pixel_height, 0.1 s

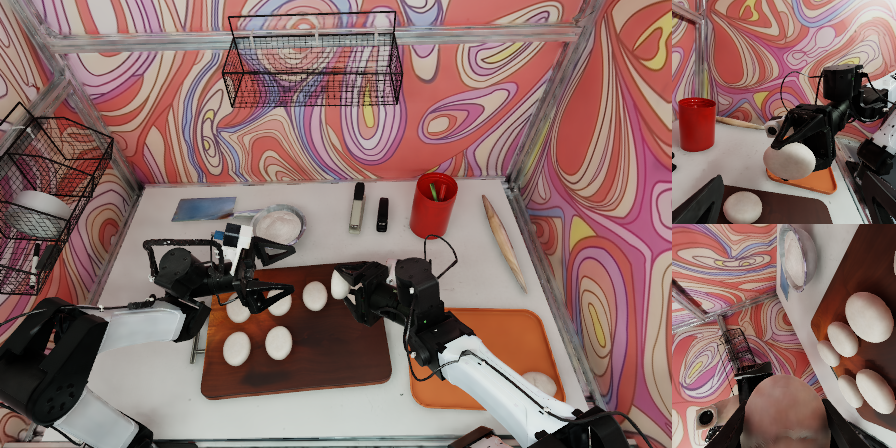R -11 660 394, -75 31 59, 6 91 -40, 53. L -113 612 393, 99 -11 8, 6 -21 -98, 98. Camera 854, -3 78 63, 100 4 0

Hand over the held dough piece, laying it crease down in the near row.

R327265247519489518459 L286265259504497492501
